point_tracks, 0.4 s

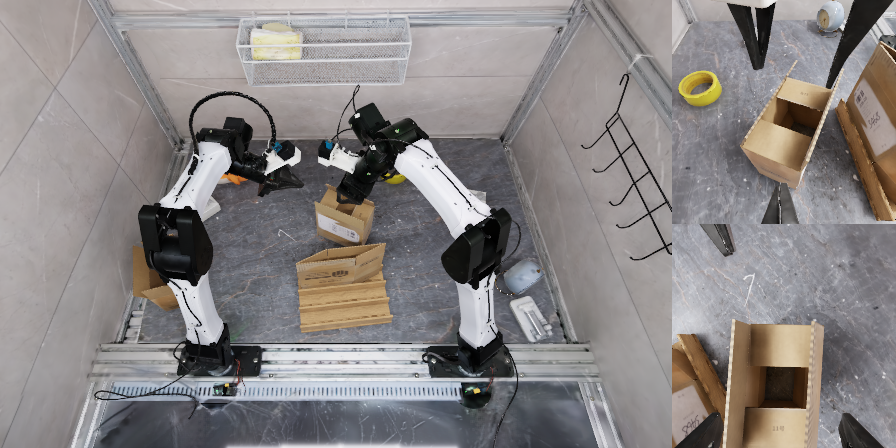R 28 -88 864, -42 33 84, 39 -78 50, 74. L -95 -99 871, 86 27 43, -2 86 -51, 0. Camera 922, -1 -51 -86
0: (372.1, 165.6, 0.762)
1: (340.0, 202.6, 0.840)
2: (354.2, 174.8, 0.887)
10: (251.6, 167.8, 0.820)
11: (297.7, 187.5, 0.866)
12: (298.3, 181.1, 0.876)

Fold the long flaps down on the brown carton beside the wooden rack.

0: (370.2, 169.2, 0.772)
1: (338.7, 210.5, 0.843)
2: (357.1, 178.6, 0.903)
10: (251.6, 168.3, 0.825)
11: (297.8, 187.7, 0.869)
12: (298.4, 181.4, 0.879)
